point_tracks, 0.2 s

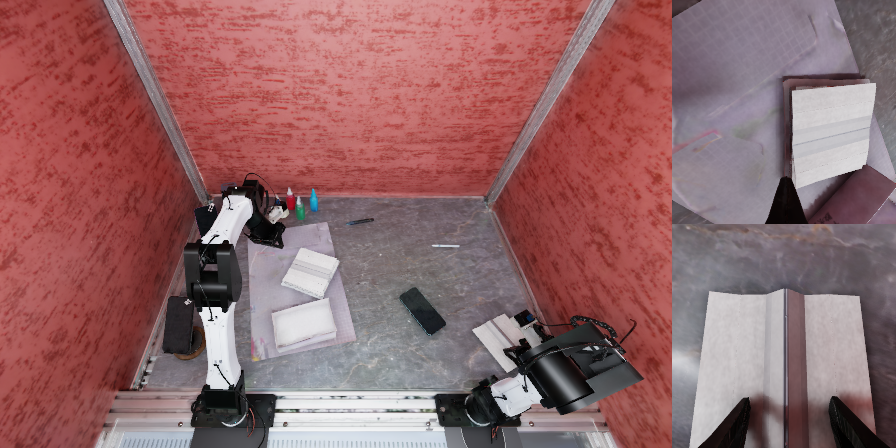R 501 344 841, -24 16 96, 90 -33 28, 54. L -178 67 963, 38 55 74, 87 6 -49, 0. Camera 891, 1 -63 -77
0: (556.4, 359.2, 0.726)
1: (506.2, 353.7, 0.831)
2: (525.6, 341.8, 0.852)
10: (258.8, 224.5, 0.874)
11: (282.7, 245.4, 0.958)
12: (277.8, 244.8, 0.968)

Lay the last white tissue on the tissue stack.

0: (555.0, 359.7, 0.729)
1: (504.7, 354.1, 0.833)
2: (524.3, 342.3, 0.854)
10: (258.7, 224.5, 0.874)
11: (282.7, 245.4, 0.958)
12: (277.8, 244.8, 0.968)
